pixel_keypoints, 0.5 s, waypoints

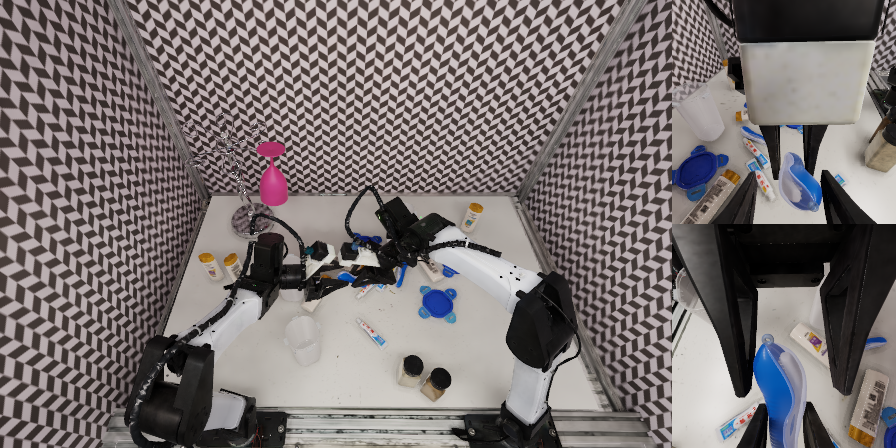R 47 133 806, -68 55 48, -17 -76 62, 22. L 12 120 787, 96 0 28, 18 76 -63, 47. Camera 887, -2 -63 -78

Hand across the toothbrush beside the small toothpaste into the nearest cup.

R557545500521592503519574497 L455578497508592498503560493
